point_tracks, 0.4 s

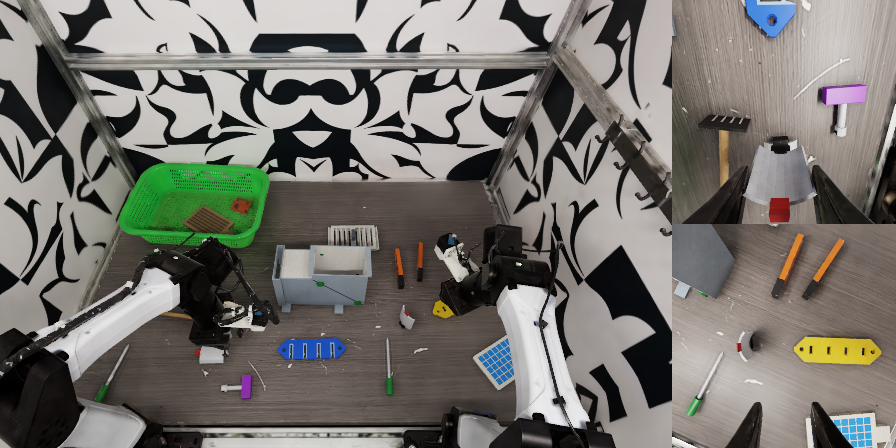R 240 146 789, -19 26 95, 90 -33 27, 32. L -236 239 810, 12 66 74, -1 75 -66, 44. Camera 884, 1 -62 -79
0: (483.2, 288.1, 0.675)
1: (440.9, 298.9, 0.782)
2: (461.4, 289.4, 0.796)
10: (204.3, 307.7, 0.721)
11: (222.5, 350.1, 0.788)
12: (228.6, 321.8, 0.831)

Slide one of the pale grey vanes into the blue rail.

0: (483.2, 288.1, 0.675)
1: (440.9, 298.8, 0.782)
2: (461.3, 289.4, 0.796)
10: (228.7, 310.4, 0.715)
11: (247.2, 339.8, 0.802)
12: (248.3, 330.8, 0.815)
